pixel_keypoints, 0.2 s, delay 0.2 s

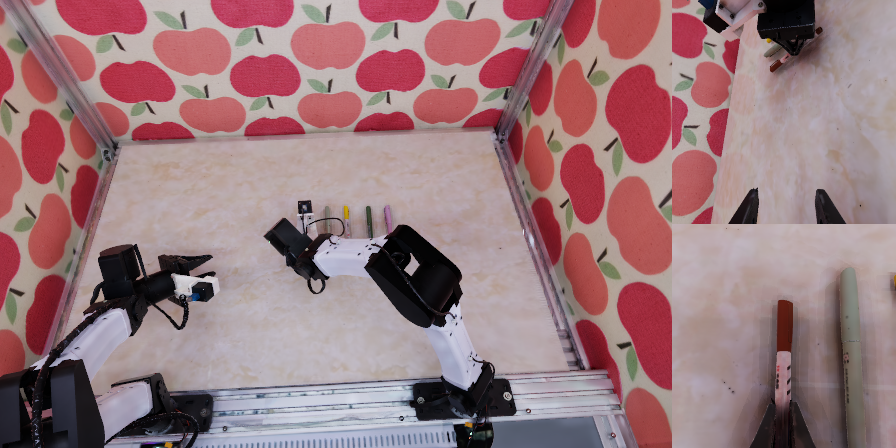R -67 48 1026, -3 -16 99, 100 -5 2, 9. L -280 93 903, 65 -28 71, 8 95 31, 36. Camera 913, -1 -54 -84

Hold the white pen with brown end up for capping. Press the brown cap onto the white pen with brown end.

R471548508470529507478529506 L321595502374579501371548503
